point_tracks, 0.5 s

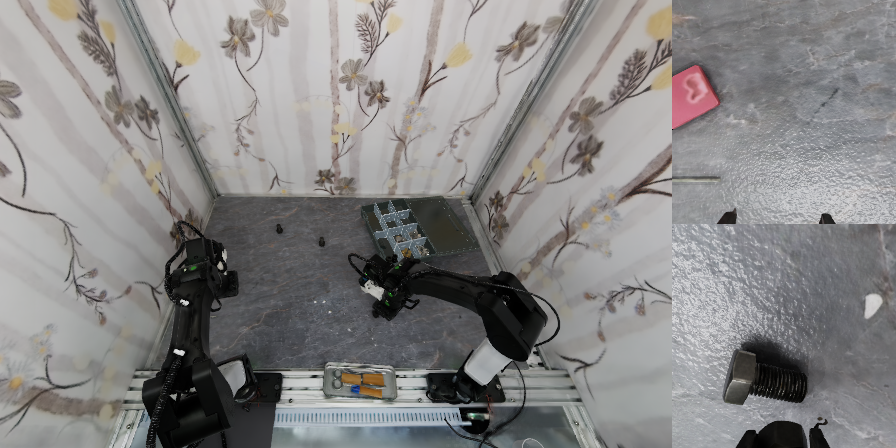R 162 276 866, -1 62 78, 68 -57 46, 22. L -321 188 806, -7 30 95, 98 -13 12, 40. Camera 884, 2 -63 -77
0: (393.6, 295.4, 0.772)
1: (383.2, 316.1, 0.857)
2: (391.1, 306.6, 0.876)
10: (212.5, 283.9, 0.692)
11: (237.5, 286.2, 0.809)
12: (216.6, 289.4, 0.802)

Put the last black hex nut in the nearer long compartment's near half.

0: (406.7, 249.2, 0.794)
1: (394.3, 268.4, 0.890)
2: (399.4, 266.1, 0.896)
10: (212.5, 283.9, 0.692)
11: (237.5, 286.1, 0.809)
12: (216.5, 289.4, 0.802)
